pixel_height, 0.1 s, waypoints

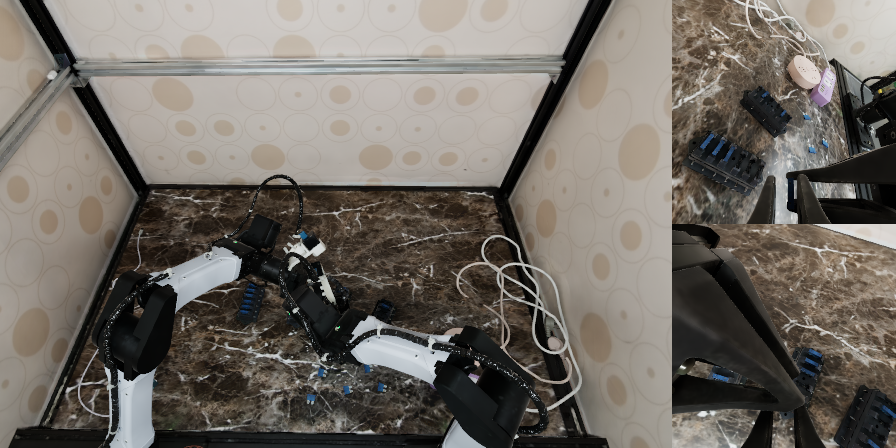R -32 811 415, -7 66 74, 97 -13 21, 16. L -41 801 438, 88 45 -18, 11 -55 -83, 15. Camera 929, -1 79 62, 100 1 0

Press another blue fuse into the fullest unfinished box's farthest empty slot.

R325301117499500499494 L322291124499499501501
